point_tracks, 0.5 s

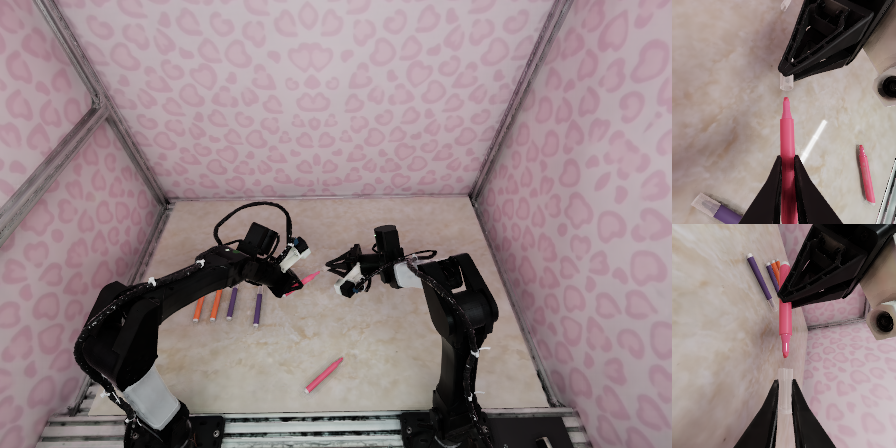R -14 120 924, -93 9 35, -26 -85 -45, 14. L -104 163 882, 57 37 73, 60 42 -68, 14. Camera 881, -1 -64 -77
0: (372.2, 264.2, 0.882)
1: (332.8, 271.1, 0.932)
2: (329.6, 261.5, 0.917)
10: (265.1, 272.5, 0.794)
11: (300.8, 287.6, 0.870)
12: (294.3, 280.7, 0.893)

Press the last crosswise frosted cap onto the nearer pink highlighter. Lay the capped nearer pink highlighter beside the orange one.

0: (368.5, 265.9, 0.880)
1: (328.7, 272.7, 0.926)
2: (325.9, 264.6, 0.913)
10: (265.1, 272.5, 0.794)
11: (300.3, 287.0, 0.872)
12: (294.7, 281.2, 0.891)
